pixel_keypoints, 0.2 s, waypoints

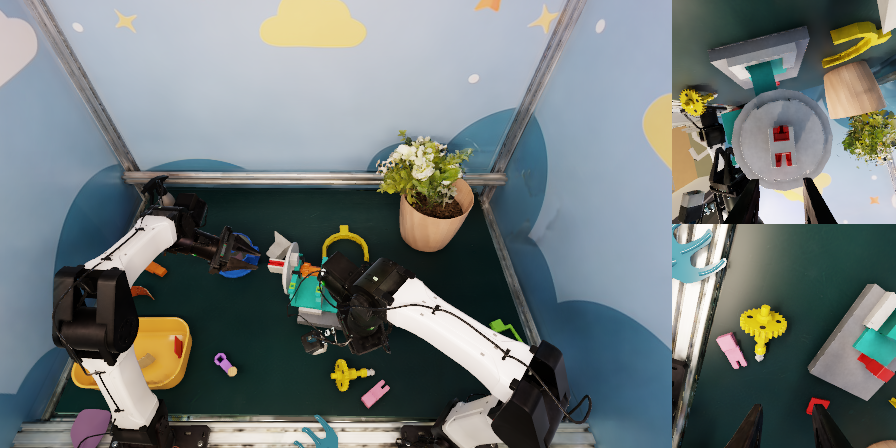R 39 235 742, -12 59 80, -38 -77 51, 38. L -199 87 860, 87 32 37, 16 -90 41, 32. Camera 898, 0 -63 -77

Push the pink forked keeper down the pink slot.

R533662522529712517516680512
